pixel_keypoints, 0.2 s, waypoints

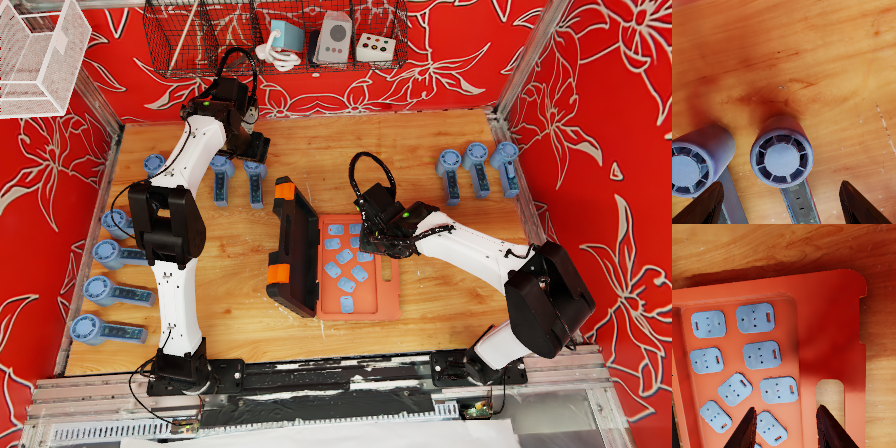R 90 45 898, -16 17 97, 98 14 13, 40. L -221 -179 977, 5 12 99, 98 19 -7, 80. Camera 888, 0 -47 -88

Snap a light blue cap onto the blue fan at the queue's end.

R542533479521551481544554475 L400371500434401500394389500
